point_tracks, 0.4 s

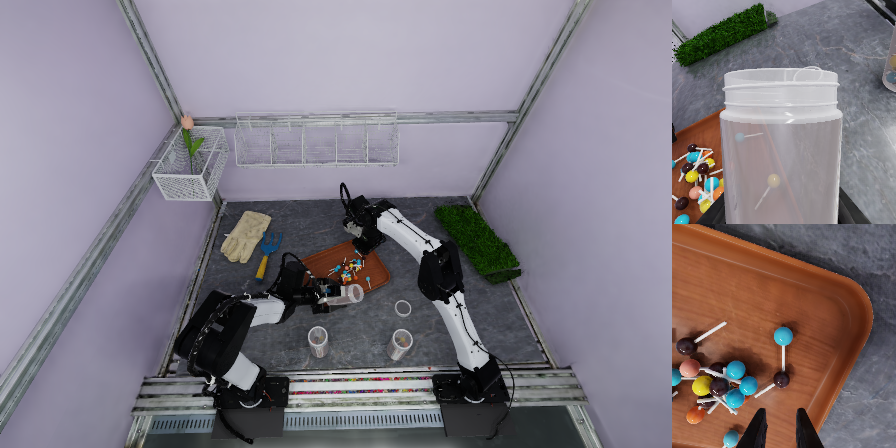R 104 99 1002, -7 55 83, 74 -53 41, 21. L 20 227 867, 90 11 42, 5 93 -36, 55. Camera 894, 0 -64 -77
0: (370.3, 234.1, 0.902)
1: (360.7, 254.4, 0.994)
2: (368.5, 248.0, 1.010)
10: (306.1, 296.1, 0.816)
11: (343.0, 308.5, 0.853)
12: (341.5, 284.1, 0.880)

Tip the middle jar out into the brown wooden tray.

0: (369.2, 237.7, 0.928)
1: (360.2, 258.6, 1.016)
2: (368.9, 251.5, 1.035)
10: (306.1, 296.0, 0.816)
11: (342.9, 306.1, 0.855)
12: (341.7, 286.4, 0.877)
